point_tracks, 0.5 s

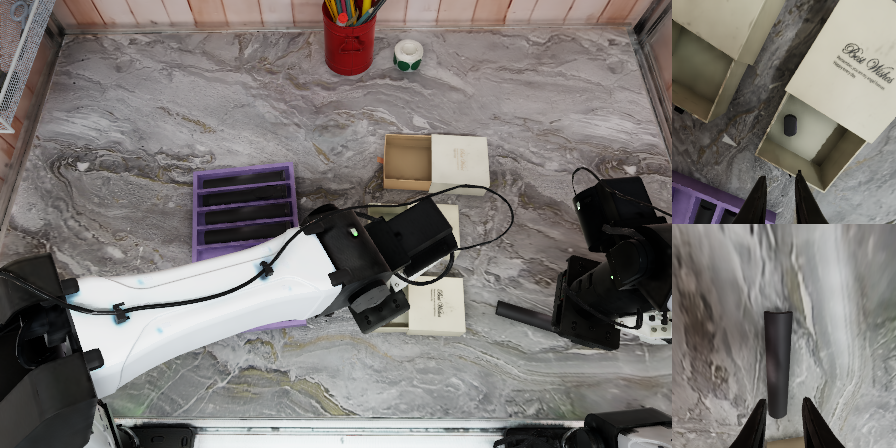R 304 126 634, 1 41 91, -30 87 -39, 28. L 49 90 641, 15 21 96, 48 84 -26, 22. Camera 693, -1 -40 -92
0: (608.2, 292.8, 0.524)
1: (563.8, 300.8, 0.643)
2: (559.8, 334.3, 0.625)
10: (363.3, 281.1, 0.525)
11: (379.5, 303.2, 0.635)
12: (364.2, 276.5, 0.646)

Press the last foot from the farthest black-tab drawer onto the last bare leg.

0: (595.5, 297.0, 0.550)
1: (554.9, 298.3, 0.672)
2: (549.4, 340.8, 0.648)
10: (379.7, 283.0, 0.555)
11: (390.5, 305.0, 0.665)
12: (375.8, 280.1, 0.676)
